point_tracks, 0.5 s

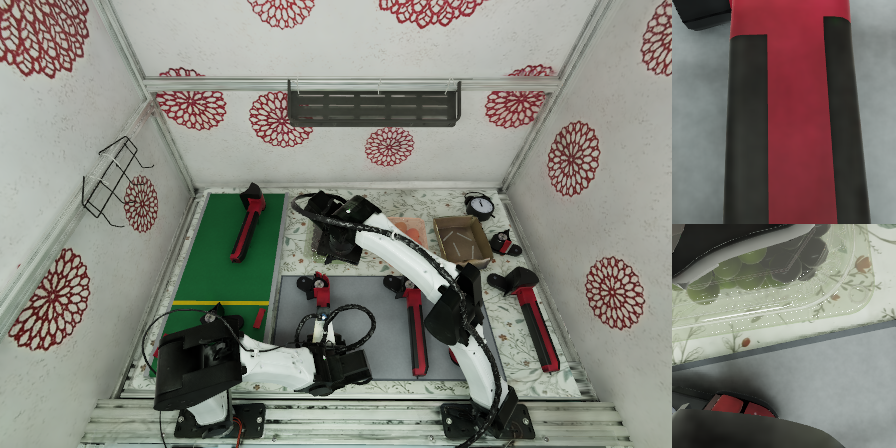R 11 74 861, -3 32 95, 96 27 -6, 56. L -30 293 867, -3 -18 98, 100 -2 2, 36. Camera 892, -1 -63 -77
0: (342.3, 239.8, 0.747)
1: (326.0, 248.4, 0.864)
2: (354.4, 256.4, 0.859)
10: (324.1, 363.5, 0.749)
11: (335.2, 336.1, 0.867)
12: (313.9, 336.7, 0.866)

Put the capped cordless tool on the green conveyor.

0: (322.8, 262.3, 0.755)
1: (321.6, 268.0, 0.873)
2: (334.2, 272.4, 0.867)
10: (323.7, 363.0, 0.748)
11: (327.9, 333.9, 0.866)
12: (320.3, 334.2, 0.865)
